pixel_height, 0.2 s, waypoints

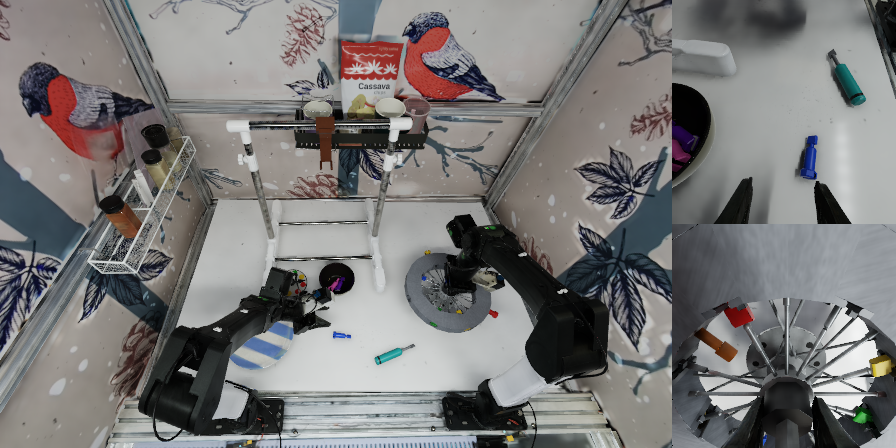R 340 764 395, -1 100 1, -14 1 -99, 32. L -18 813 324, 80 59 10, 16 -5 -99, 40. Camera 894, 1 77 63, 100 -1 0

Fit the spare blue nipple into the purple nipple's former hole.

R450286130500500500468 L327322073506516489503
